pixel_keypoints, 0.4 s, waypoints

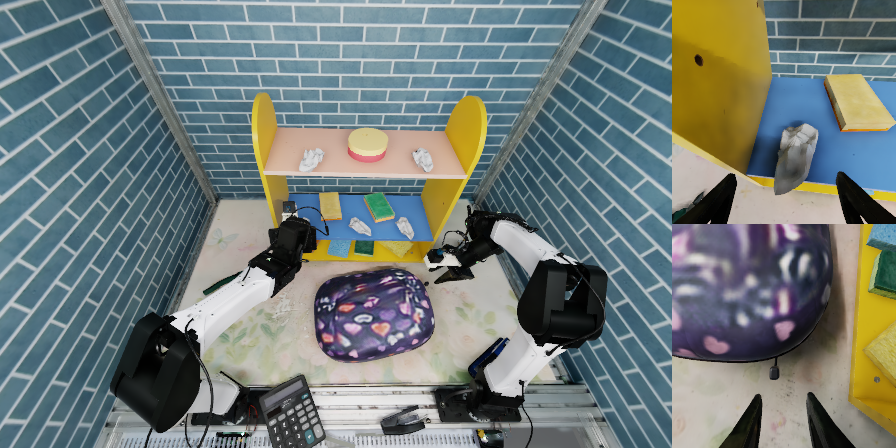R 301 155 769, -56 59 58, -16 -76 63, 37. L -124 18 760, -9 -39 92, 100 -6 7, 83. Camera 798, 1 -64 -77

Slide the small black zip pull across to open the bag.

R629562524597601518591576519 L456523545479505540449504552
